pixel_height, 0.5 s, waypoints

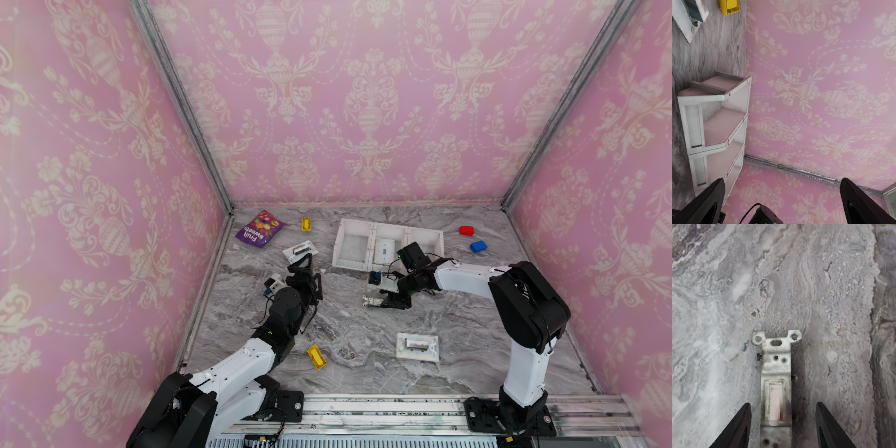R 124 861 430, -58 81 5, 11 1 99, 44. L -86 702 448, 27 11 96, -20 -97 17, 80. Camera 897, -2 76 65, 100 3 0

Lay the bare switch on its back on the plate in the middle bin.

R383301027497500498501 L313267196500500500499
